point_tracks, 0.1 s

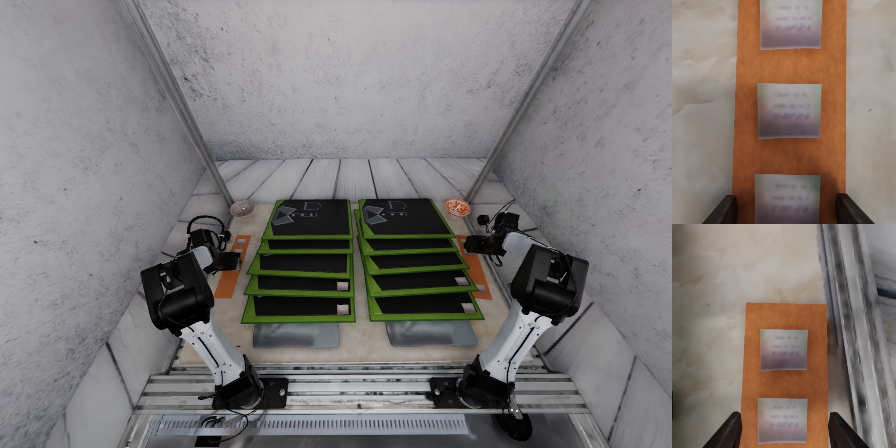R 560 92 921, 7 17 98, 99 8 -8, 56. L -418 156 909, 0 23 97, 100 -3 1, 56. Camera 801, -1 -66 -75
0: (491.0, 244.0, 0.803)
1: (463.5, 245.7, 0.925)
2: (482.9, 247.4, 0.918)
10: (217.1, 260.6, 0.792)
11: (241.8, 262.4, 0.910)
12: (222.9, 263.0, 0.909)

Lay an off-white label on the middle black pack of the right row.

0: (490.4, 245.0, 0.807)
1: (462.9, 246.6, 0.928)
2: (482.4, 248.5, 0.922)
10: (219.3, 265.9, 0.803)
11: (244.3, 268.8, 0.917)
12: (225.5, 269.6, 0.919)
